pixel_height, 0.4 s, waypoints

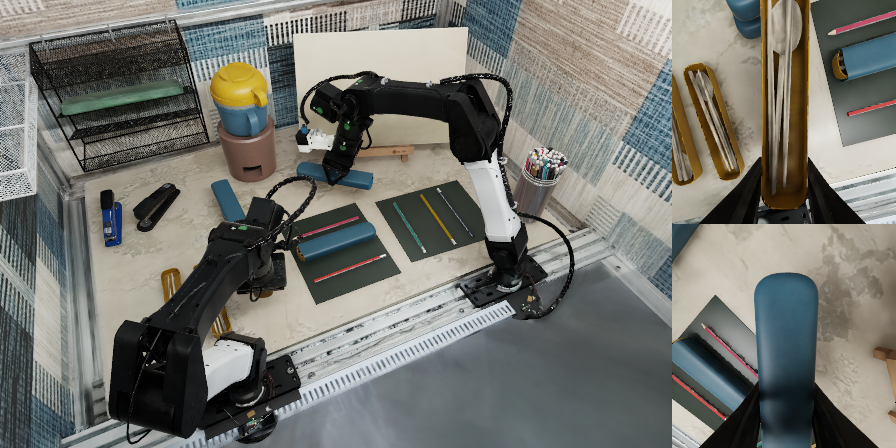R -1 749 846, -24 97 5, 31 2 95, 45. L -148 763 531, -6 93 36, 99 1 13, 41. Camera 851, 0 74 67, 100 0 0

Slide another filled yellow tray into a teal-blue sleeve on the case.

R346168120504548504455 L272268111504525499459
